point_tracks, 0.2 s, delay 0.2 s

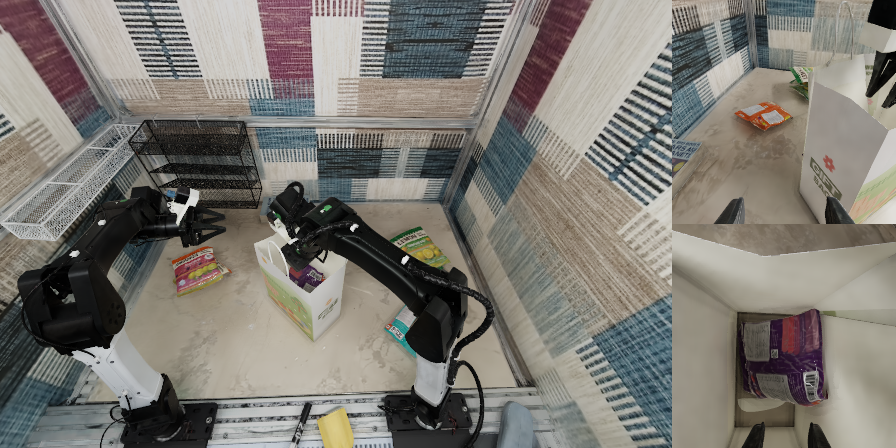R -94 81 695, -28 35 89, 68 -59 44, 24. L -308 -2 725, 94 -6 34, 28 70 -66, 44. Camera 807, 1 -68 -73
0: (308.1, 242.4, 0.588)
1: (292.8, 261.6, 0.685)
2: (305.4, 250.6, 0.705)
10: (167.9, 226.0, 0.684)
11: (219.9, 232.1, 0.703)
12: (219.9, 215.2, 0.746)

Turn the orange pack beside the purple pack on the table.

0: (312.5, 221.5, 0.528)
1: (293.9, 245.5, 0.625)
2: (307.2, 233.6, 0.645)
10: (167.9, 226.0, 0.684)
11: (219.9, 232.2, 0.703)
12: (219.9, 215.0, 0.746)
